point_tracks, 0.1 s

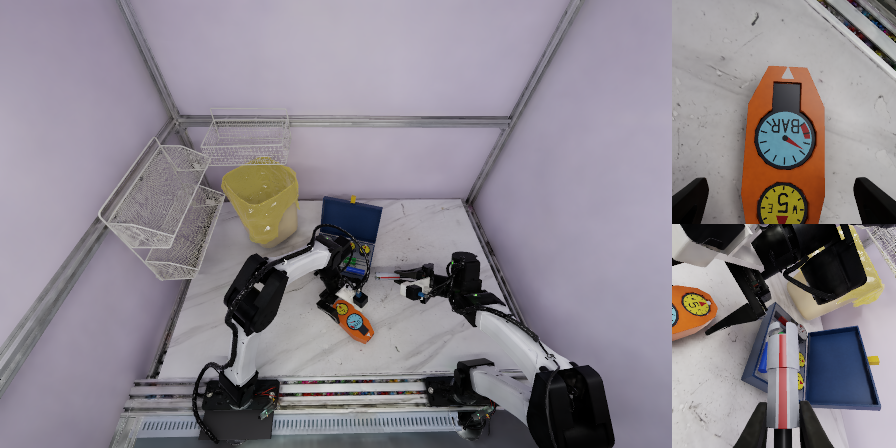R 186 156 818, -84 -10 53, 4 -99 -13, 20. L 35 263 863, 39 84 37, -69 53 -49, 93. Camera 901, 2 -64 -77
0: (441.8, 286.1, 0.754)
1: (398.9, 283.5, 0.820)
2: (399.8, 270.5, 0.815)
10: (332.3, 278.9, 0.818)
11: (334.9, 321.4, 0.835)
12: (359.2, 296.6, 0.890)

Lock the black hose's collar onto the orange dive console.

0: (441.8, 286.1, 0.754)
1: (399.1, 280.4, 0.819)
2: (399.5, 273.8, 0.817)
10: (331.5, 279.5, 0.810)
11: (332.4, 321.6, 0.832)
12: (357.5, 296.9, 0.887)
